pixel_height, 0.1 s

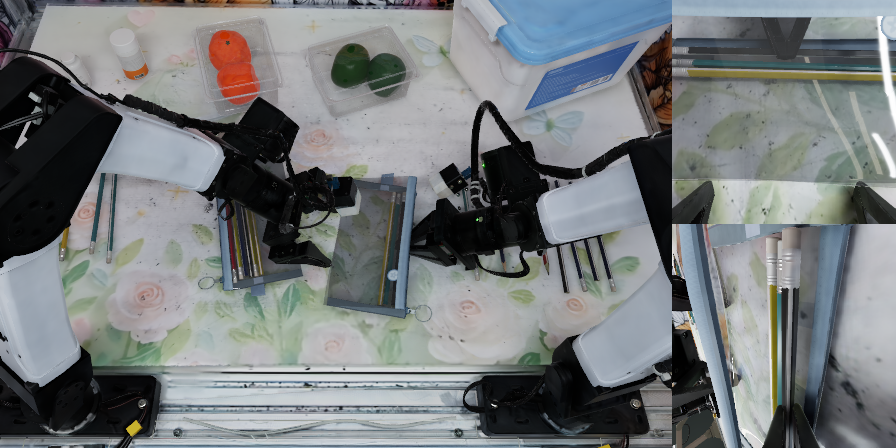R 114 690 347, -78 61 12, 60 79 -9, 6. L -1 691 365, 68 72 -11, -15 0 -99, 90. Camera 704, 2 88 48, 100 -2 0

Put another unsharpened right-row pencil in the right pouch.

R407245017499500499494 L327234014500500500501
